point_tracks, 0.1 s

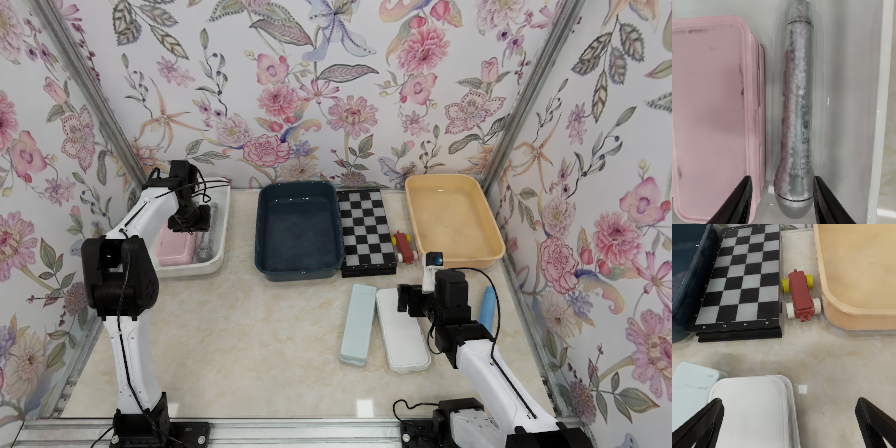R 204 157 875, -11 -22 97, 99 1 12, 94. L -395 10 1015, -13 34 93, 99 -3 15, 44. Camera 888, 1 -64 -77
0: (438.6, 310.2, 0.759)
1: (396.8, 288.3, 0.869)
2: (441.6, 287.8, 0.882)
10: (185.7, 211.6, 0.903)
11: (208.4, 227.2, 1.019)
12: (184.8, 227.9, 1.010)

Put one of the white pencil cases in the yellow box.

0: (436.0, 316.6, 0.740)
1: (390.2, 306.8, 0.847)
2: (434.8, 306.9, 0.869)
10: (170.2, 215.9, 0.852)
11: (205.1, 228.0, 0.973)
12: (165.0, 230.8, 0.960)
